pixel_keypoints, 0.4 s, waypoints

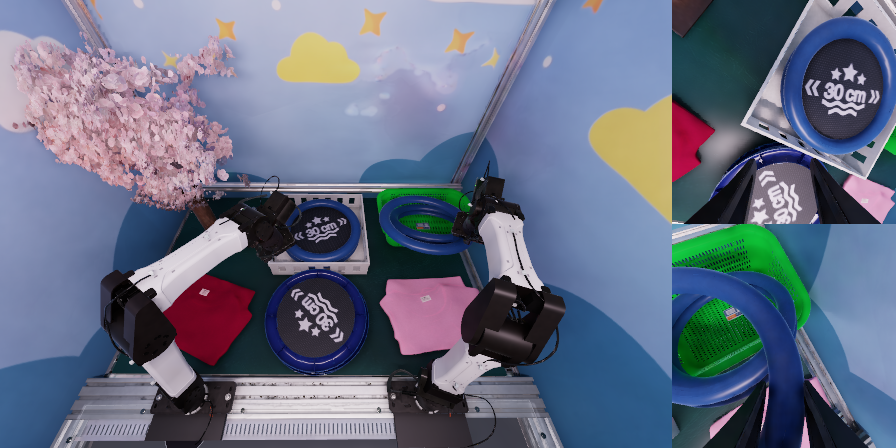R 410 29 748, 32 23 92, 87 31 -38, 39. L -169 72 742, 1 29 96, 84 -52 15, 57. Camera 795, 1 -63 -77

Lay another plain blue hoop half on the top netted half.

R618543422600532434613538454 L416575361440581374427586389
